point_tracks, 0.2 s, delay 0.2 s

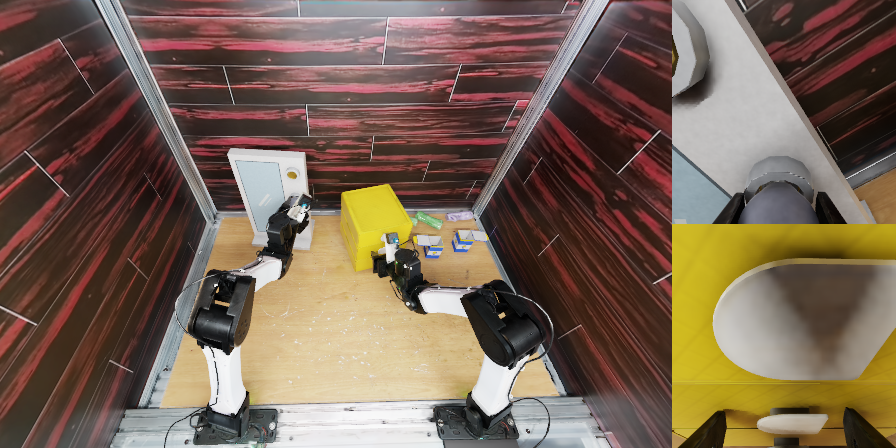R 161 96 935, -25 -43 87, 96 -20 18, 68. L -135 -69 908, 10 -74 66, 84 42 34, 41. Camera 882, 1 -66 -75
0: (398.8, 272.7, 0.831)
1: (371.0, 254.8, 0.927)
2: (395.1, 249.3, 0.943)
10: (287.6, 230.5, 0.829)
11: (303.5, 207.1, 0.919)
12: (287.0, 198.9, 0.898)

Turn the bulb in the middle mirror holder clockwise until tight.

0: (398.8, 272.7, 0.831)
1: (371.0, 254.8, 0.927)
2: (395.0, 249.3, 0.942)
10: (288.6, 230.5, 0.835)
11: (298.1, 208.5, 0.933)
12: (293.6, 196.9, 0.893)
